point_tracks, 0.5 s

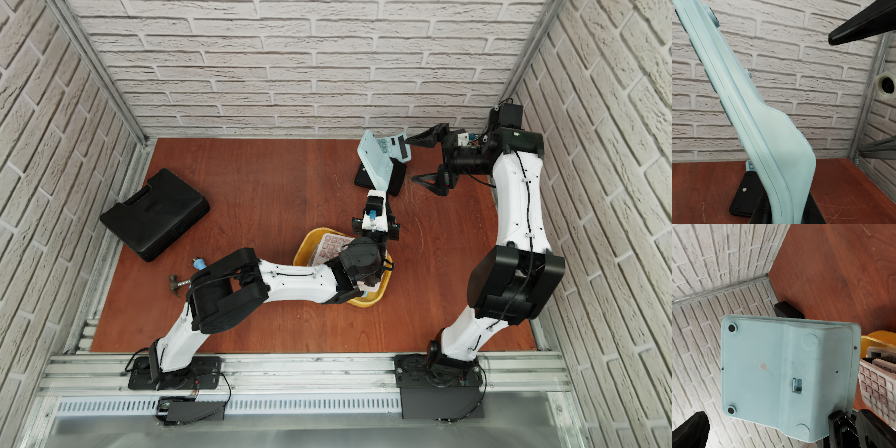R 170 -138 773, -83 -9 54, 28 77 57, 92. L 103 -62 798, 21 -90 38, 97 13 -21, 15. Camera 911, 2 -50 -86
0: (472.0, 160.4, 0.708)
1: (410.2, 137.1, 0.741)
2: (418.4, 182.2, 0.805)
10: (373.0, 246.2, 0.753)
11: (389.7, 197.5, 0.795)
12: (374.1, 195.6, 0.802)

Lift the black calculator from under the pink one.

0: (475.7, 157.4, 0.817)
1: (424.8, 147.5, 0.899)
2: (446.2, 181.6, 0.940)
10: (324.5, 255.7, 0.744)
11: (355.8, 211.5, 0.779)
12: (349.3, 206.2, 0.771)
